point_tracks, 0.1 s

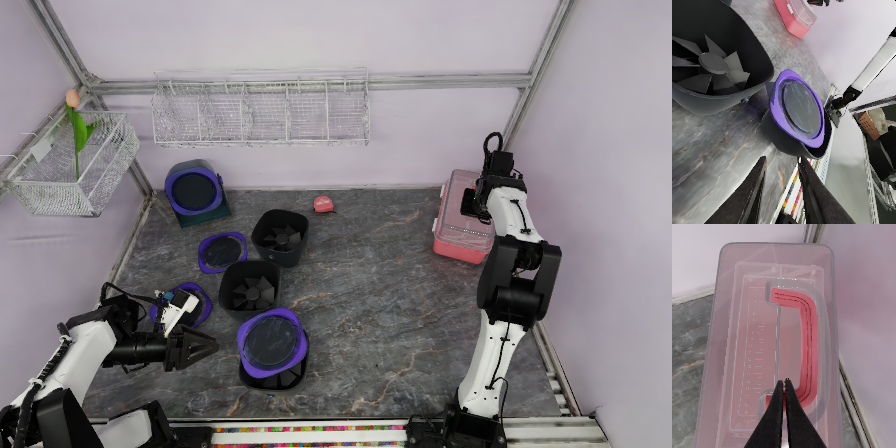R 386 -39 968, 18 13 98, 96 22 -20, 0. L -266 255 744, 85 14 50, 50 3 -86, 30. Camera 855, -1 -64 -77
0: (486.6, 201.5, 0.851)
1: (472.4, 208.9, 0.970)
2: (479.9, 210.5, 0.966)
10: (146.5, 346.9, 0.683)
11: (212.7, 348.6, 0.722)
12: (208.1, 340.9, 0.765)

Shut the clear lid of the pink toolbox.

0: (483.2, 207.3, 0.859)
1: (468.4, 217.3, 0.977)
2: (475.9, 218.9, 0.973)
10: (146.5, 346.9, 0.683)
11: (212.7, 348.5, 0.722)
12: (208.2, 340.9, 0.765)
